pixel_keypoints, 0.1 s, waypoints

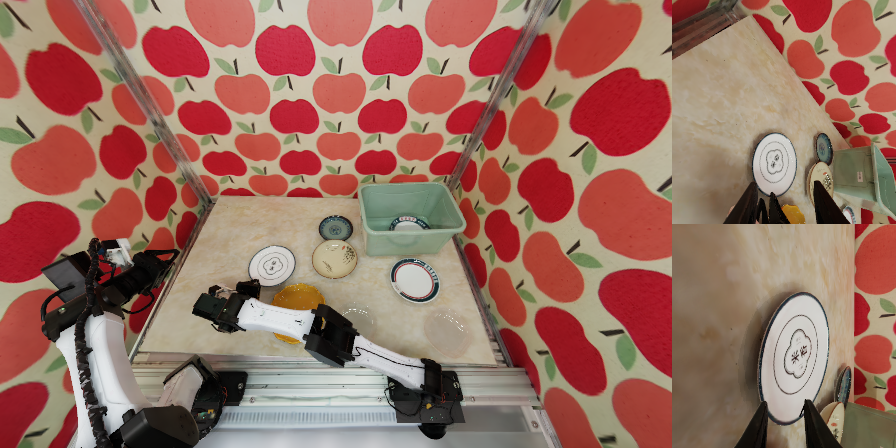R -275 209 771, -2 -24 97, 20 -95 -23, 27. L -440 91 607, 14 -35 93, 60 -72 -36, 40. Camera 793, 0 -63 -77

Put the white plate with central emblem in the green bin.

R406625507420601505421586508 L293590500341541503334560498
